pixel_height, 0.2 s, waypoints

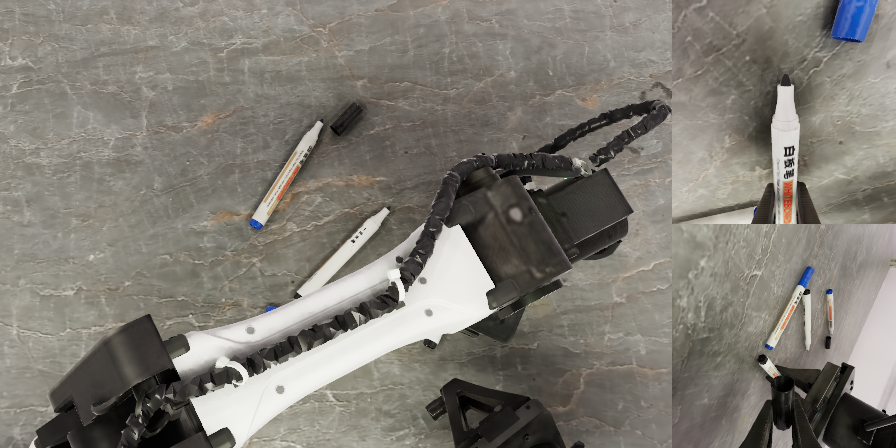R 100 650 3, -43 68 59, -41 -73 55, 14. L 105 726 96, 0 100 0, 90 0 -43, 13. Camera 751, 0 98 22, 100 0 0

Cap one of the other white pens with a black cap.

R462401101500500500486 L429308062493509487487
